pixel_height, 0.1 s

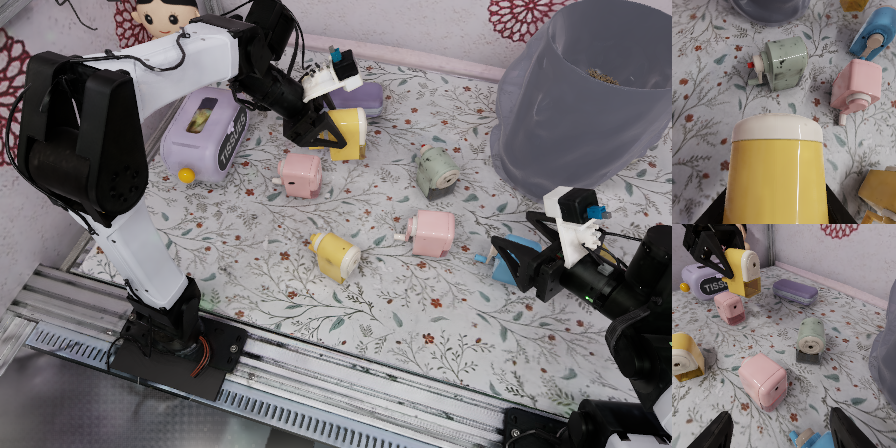R 245 521 308, -53 31 79, 83 -2 56, 65. L -9 530 512, 71 70 0, 8 -9 -99, 48. Camera 695, -2 85 53, 100 2 0

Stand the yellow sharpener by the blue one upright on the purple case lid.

R554249146498505501501 L333092166506447501483
